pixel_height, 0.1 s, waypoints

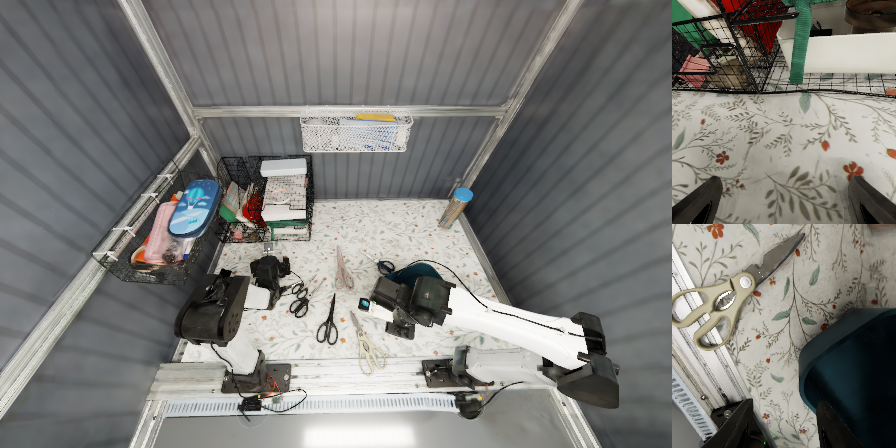R 165 665 176, -4 99 12, 27 -11 96, 45. L -273 765 436, -28 47 83, 96 17 23, 90. Camera 798, -1 77 63, 100 1 0

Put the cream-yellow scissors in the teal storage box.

R380321135500550509501 L271260033
